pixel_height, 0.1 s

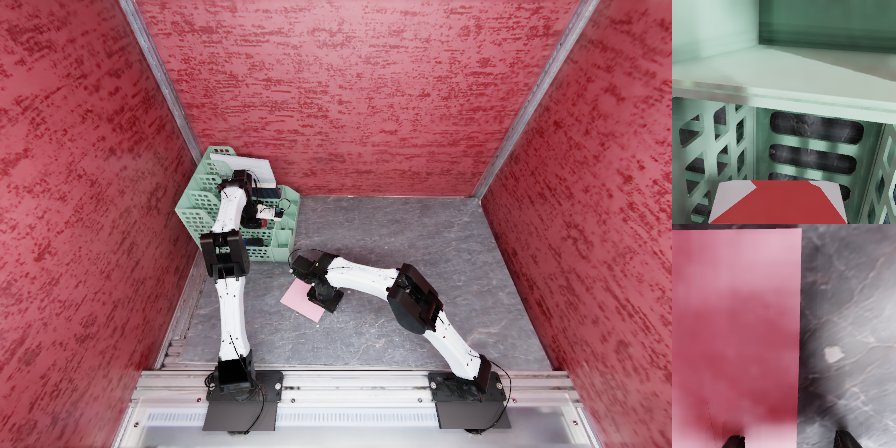R -23 875 359, 0 100 0, 88 0 -48, 40. L -289 816 663, 8 97 22, 2 22 -98, 44. Camera 890, 1 78 63, 100 -1 0

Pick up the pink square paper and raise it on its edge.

R327306008500500498499 L259223074500500500456
